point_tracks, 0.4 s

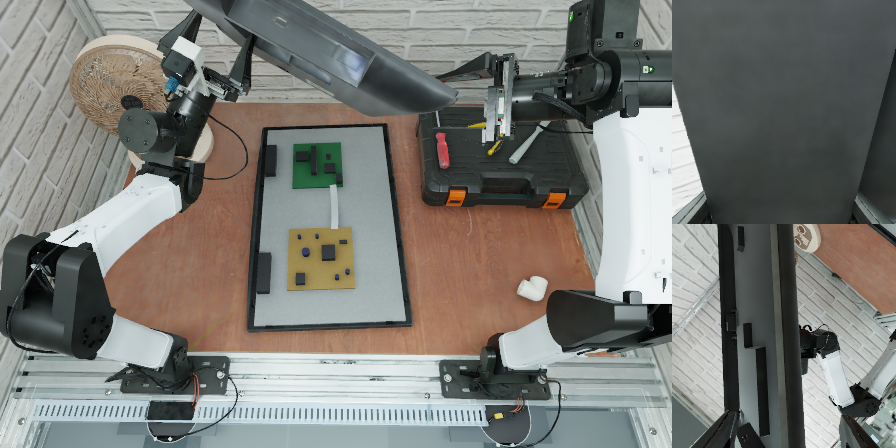R 148 -164 551, -88 -7 46, 3 98 20, 59. L -160 -280 576, 47 -86 -22, 88 45 13, 73. Camera 824, -1 -50 -86
0: (542.2, 97.7, 0.495)
1: (444.7, 74.0, 0.543)
2: (443.2, 134.0, 0.559)
10: (191.6, 105.0, 0.602)
11: (253.7, 44.2, 0.582)
12: (194.1, 10.9, 0.569)

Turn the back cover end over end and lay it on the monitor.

0: (542.1, 97.7, 0.495)
1: (444.6, 73.5, 0.543)
2: (443.1, 134.6, 0.559)
10: (191.7, 106.4, 0.604)
11: (241.2, 39.0, 0.582)
12: (208.2, 20.4, 0.575)
